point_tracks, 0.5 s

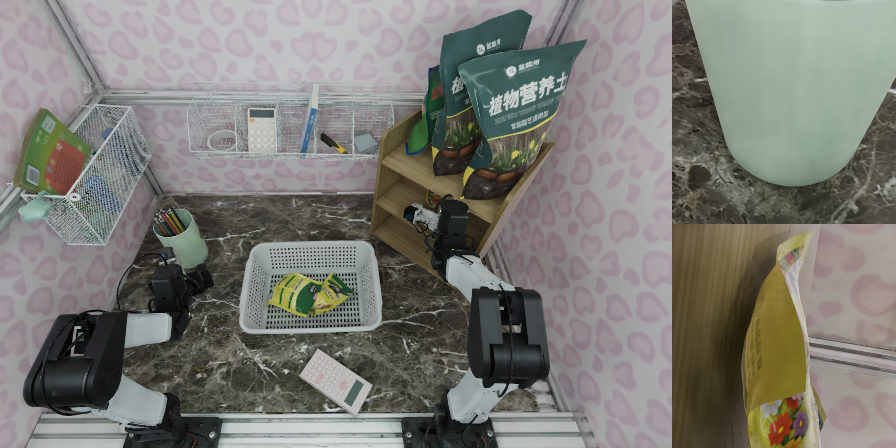R 312 -43 916, 33 -50 80, 8 -83 -55, 14. L -421 134 942, -29 -35 89, 93 -31 19, 94. Camera 883, 0 -63 -77
0: (448.8, 231.3, 0.820)
1: (449.8, 213.5, 0.925)
2: (453.1, 202.8, 0.907)
10: (179.4, 295.2, 0.835)
11: (205.2, 265.4, 0.952)
12: (163.7, 279.1, 0.931)

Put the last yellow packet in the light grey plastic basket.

0: (448.9, 229.5, 0.802)
1: (450.2, 208.8, 0.903)
2: (452.2, 202.3, 0.892)
10: (179.4, 295.2, 0.835)
11: (205.2, 265.4, 0.952)
12: (163.6, 279.0, 0.931)
